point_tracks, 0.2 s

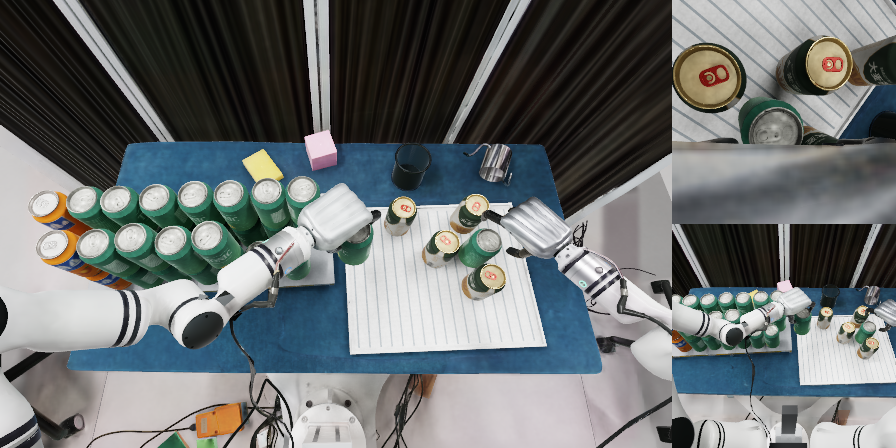R 339 22 745, -34 29 90, -62 -78 2, 76, tips -27 81 134, -36 143 143, -42 84 99, -60 84 95, -65 80 62. L 31 17 652, 34 40 85, 79 -61 -3, 62, tips 18 84 133, 32 136 144, 34 83 89, 46 79 72, 62 74 65. Camera 861, 0 -38 -93
0: (549.8, 216.9, 0.637)
1: (513.9, 252.6, 0.744)
2: (484.8, 216.6, 0.745)
3: (-0.027, 0.081, 0.134)
4: (-0.036, 0.143, 0.143)
5: (-0.042, 0.084, 0.099)
6: (-0.060, 0.084, 0.095)
7: (-0.065, 0.080, 0.062)
10: (329.5, 203.7, 0.550)
11: (371.3, 219.5, 0.651)
12: (335.3, 247.1, 0.653)
13: (0.018, 0.084, 0.133)
14: (0.032, 0.136, 0.144)
15: (0.034, 0.083, 0.089)
16: (0.046, 0.079, 0.072)
17: (0.062, 0.074, 0.065)

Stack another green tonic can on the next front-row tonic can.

0: (549.7, 217.0, 0.637)
1: (515.0, 254.0, 0.744)
2: (483.7, 215.2, 0.745)
4: (-0.036, 0.142, 0.143)
10: (307.2, 202.5, 0.536)
11: (343.6, 225.3, 0.637)
12: (328.2, 237.8, 0.639)
